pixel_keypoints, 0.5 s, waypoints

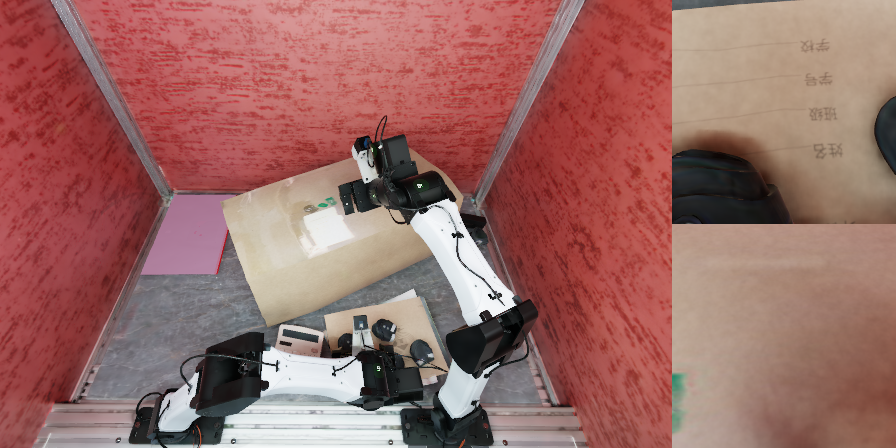R 60 -77 766, -32 -10 94, 91 -31 27, 90. L 62 311 808, -2 -7 100, 100 -10 1, 90. Camera 878, 1 -64 -77

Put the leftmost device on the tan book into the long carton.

R549452500503462499547442501 L523722536539681535493687525
